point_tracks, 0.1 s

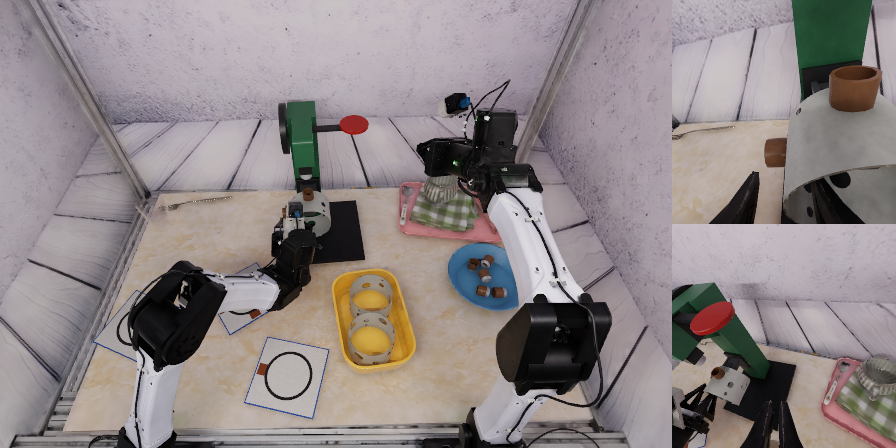R 182 -155 793, -46 -36 81, 89 -14 44, 4. L -113 -3 962, -17 -64 75, 98 -1 21, 37. Camera 875, -2 -65 -76
0: (466.8, 162.3, 0.696)
1: (419.5, 149.2, 0.788)
2: (428.6, 148.6, 0.799)
10: (295.0, 256.2, 0.872)
11: (302.3, 222.7, 0.968)
12: (279.3, 222.9, 0.956)

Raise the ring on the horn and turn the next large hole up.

0: (490.0, 175.4, 0.699)
1: (439.3, 171.6, 0.803)
2: (462.8, 177.8, 0.822)
10: (295.1, 256.3, 0.872)
11: (302.4, 222.8, 0.968)
12: (279.4, 222.9, 0.956)
